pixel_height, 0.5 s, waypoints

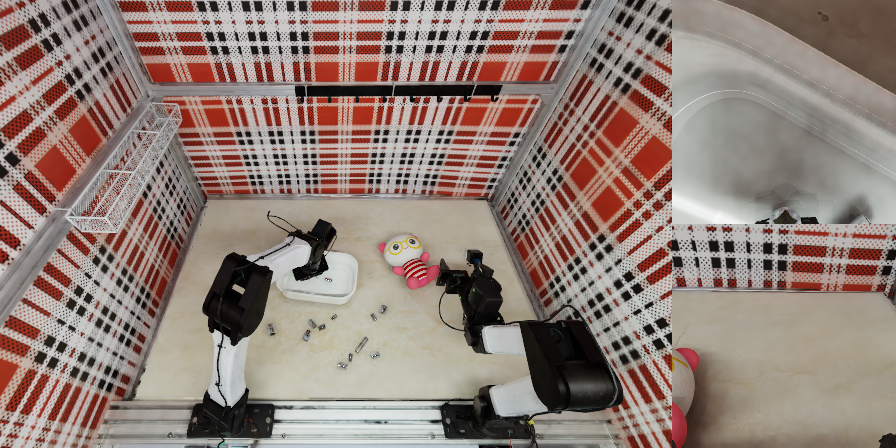R 358 770 492, 7 22 97, 100 -4 -6, 87. L -91 856 515, -13 95 29, 92 1 38, 11. Camera 886, 0 77 64, 100 0 0

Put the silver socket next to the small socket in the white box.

R459263116 L308270032502500501489
